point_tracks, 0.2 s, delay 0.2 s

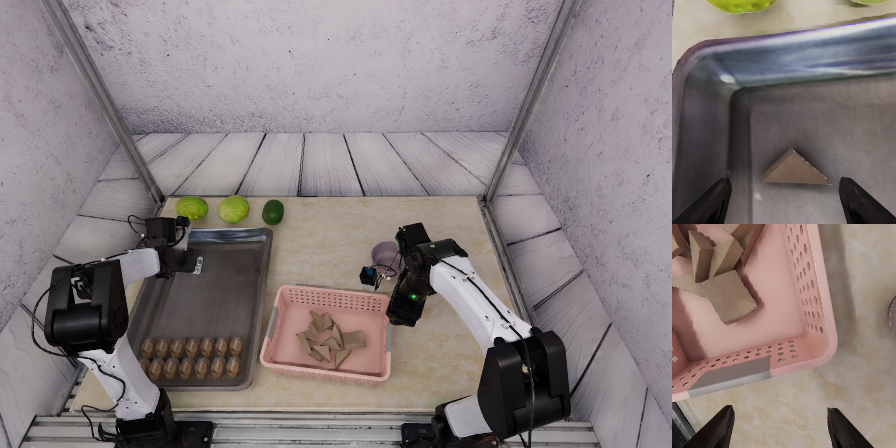R 147 196 837, -17 57 80, 39 -71 59, 64. L -436 102 1041, -10 10 99, 99 11 9, 74. Camera 887, -2 -67 -74
0: (417.0, 285.9, 0.740)
1: (393.8, 323.8, 0.812)
2: (404.0, 293.4, 0.861)
10: (171.1, 259.0, 0.922)
11: (202.4, 260.7, 1.045)
12: (169.3, 257.3, 1.037)

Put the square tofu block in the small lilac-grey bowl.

0: (358.7, 286.9, 0.799)
1: (366.1, 334.6, 0.839)
2: (363.3, 306.2, 0.905)
10: (169.2, 256.1, 0.910)
11: (200.9, 257.4, 1.033)
12: (167.5, 254.0, 1.025)
